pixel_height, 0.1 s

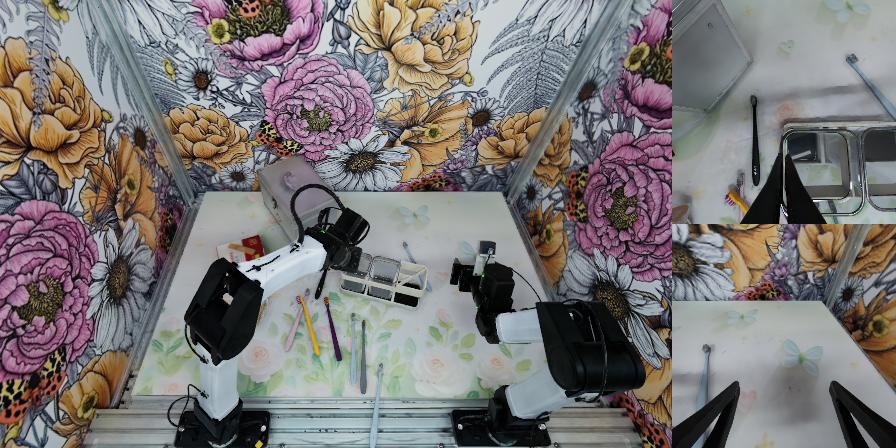R 379 784 523, 15 36 92, 99 -7 -13, 93. L 20 765 527, 15 86 49, 95 1 -30, 5. Camera 883, 0 76 65, 100 0 0

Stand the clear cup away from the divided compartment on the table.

R475264099 L345249158502500499495
